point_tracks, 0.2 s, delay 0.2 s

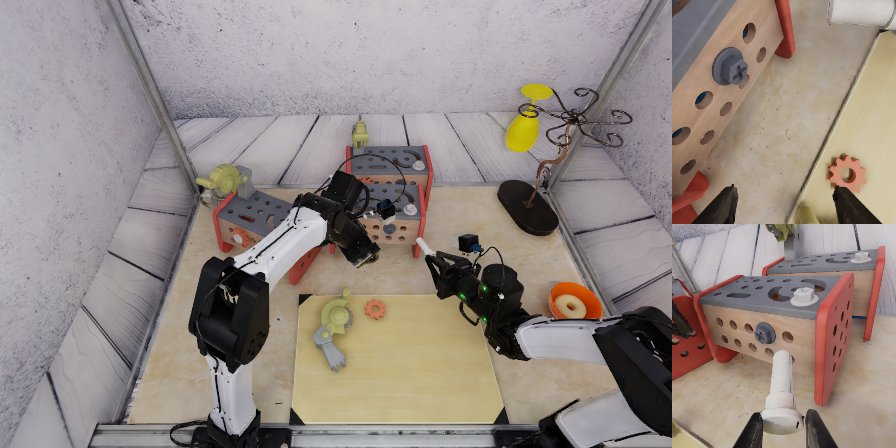R 230 81 847, -47 -52 71, 88 -21 43, 26. L 73 57 860, 49 35 80, 46 68 -57, 59. Camera 848, -2 -65 -76
0: (472.5, 292.5, 0.761)
1: (426.9, 261.3, 0.837)
2: (442.0, 256.4, 0.856)
10: (342.4, 231.3, 0.764)
11: (375.3, 260.2, 0.837)
12: (358.4, 236.3, 0.883)

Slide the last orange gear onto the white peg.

0: (474.6, 291.2, 0.752)
1: (429.3, 258.4, 0.824)
2: (438.9, 254.3, 0.838)
10: (345.9, 275.5, 0.743)
11: (375.5, 307.9, 0.812)
12: (358.3, 278.2, 0.864)
